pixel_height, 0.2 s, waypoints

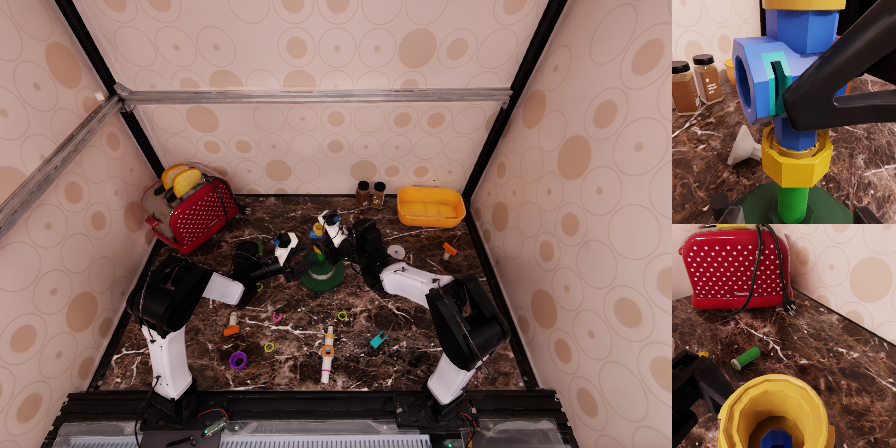R -43 692 531, -75 28 59, 62 1 78, 31. L -74 755 512, 90 10 43, 44 -4 -90, 54. Camera 878, 1 77 64, 100 -1 0

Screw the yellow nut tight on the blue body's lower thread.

R319238184499499499490 L295253139505500498501
